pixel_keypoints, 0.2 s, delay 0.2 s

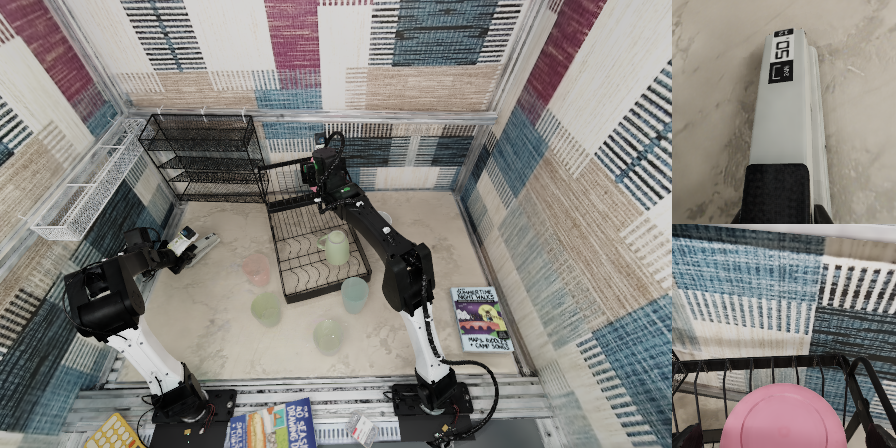R -47 -187 897, -19 -54 82, 98 -18 11, 85. L -507 102 1007, 21 -4 98, 78 61 -14, 30. Camera 882, -1 -63 -78

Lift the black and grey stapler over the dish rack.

R493427426468406435507399437 L323548460353542466349535462
